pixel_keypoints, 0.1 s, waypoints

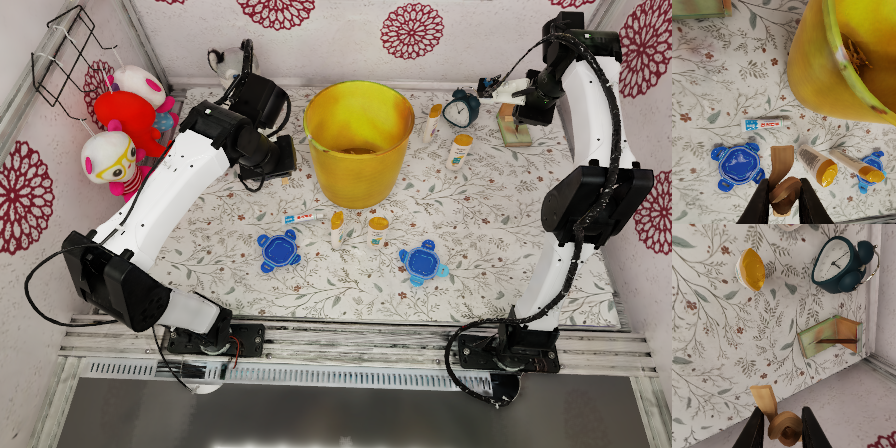R 395 -233 860, 5 14 99, 27 -96 12, 23. L -105 -108 794, 22 10 97, 97 -17 -20, 19. Camera 873, -1 -49 -87

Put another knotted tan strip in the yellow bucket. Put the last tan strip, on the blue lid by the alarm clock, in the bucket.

R688269433656314447661292442 L432352463468368465453373467
